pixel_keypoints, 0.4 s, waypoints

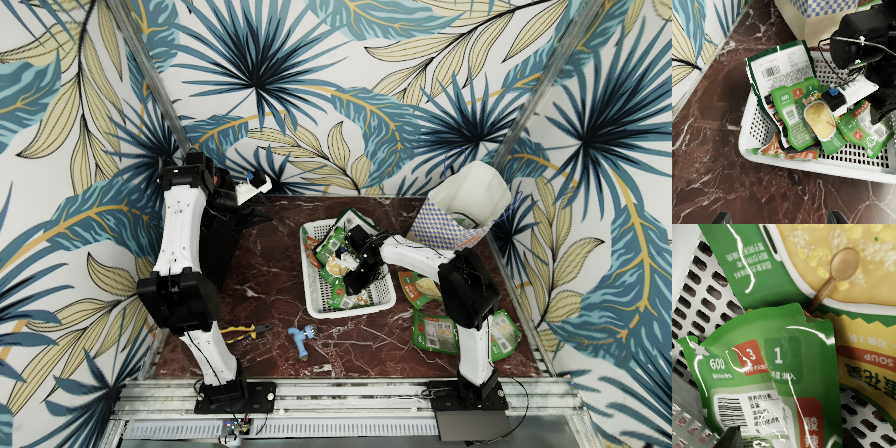R 60 208 899, -28 67 69, 69 -35 63, 49. L -186 -35 749, 74 15 66, 32 78 -54, 50. Camera 880, 2 -62 -78

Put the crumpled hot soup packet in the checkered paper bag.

R534561499518595517522590483 L387467500434498497429464503
